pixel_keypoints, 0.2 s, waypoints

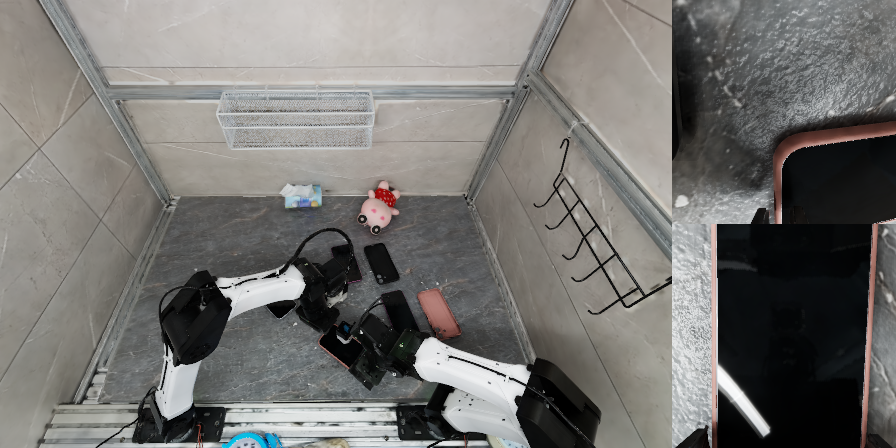R 75 355 824, -28 44 85, 61 -61 52, 72. L -34 288 876, 17 74 65, 78 30 -55, 12. Camera 888, 0 -64 -77

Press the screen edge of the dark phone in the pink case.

R547697495520723499537683494 L478618500491659503484653497
